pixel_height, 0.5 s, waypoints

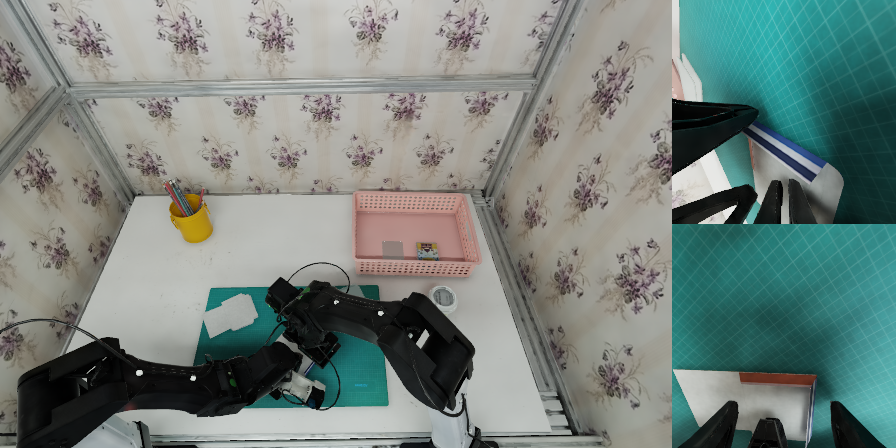R -61 852 340, -5 100 6, 78 8 -62, 63. L -93 862 320, 41 72 56, -42 70 -58, 3. Camera 881, 0 76 64, 100 0 0

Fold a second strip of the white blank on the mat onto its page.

R311351026494499495501 L297361016498501502499
